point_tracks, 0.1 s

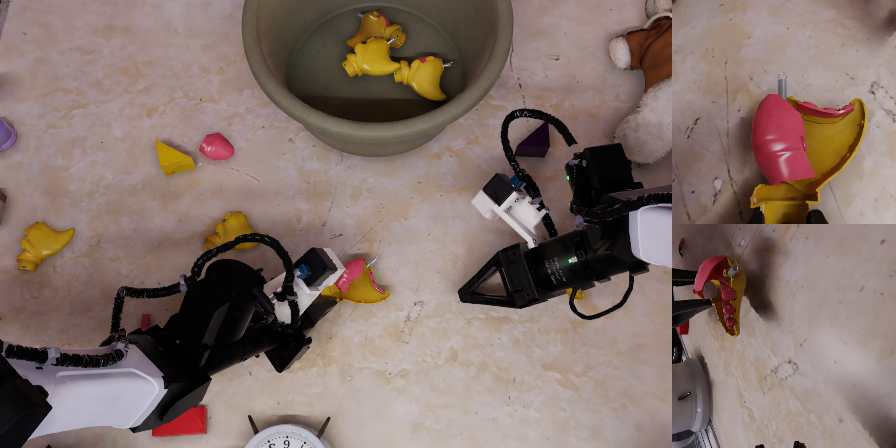R 158 79 830, -79 34 51, 55 0 84, 14. L -18 89 849, 67 -21 72, 58 76 -31, 22. Camera 850, -4 -39 -92
0: (572.3, 259.6, 0.768)
1: (467.1, 293.8, 0.815)
2: (478.7, 291.4, 0.844)
10: (243.4, 331.5, 0.763)
11: (330.4, 313.1, 0.842)
12: (310.4, 285.4, 0.855)

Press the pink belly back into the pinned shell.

0: (572.9, 260.0, 0.768)
1: (467.9, 294.4, 0.816)
2: (479.4, 292.2, 0.844)
10: (253.8, 334.4, 0.753)
11: (329.2, 312.9, 0.845)
12: (312.6, 287.3, 0.852)
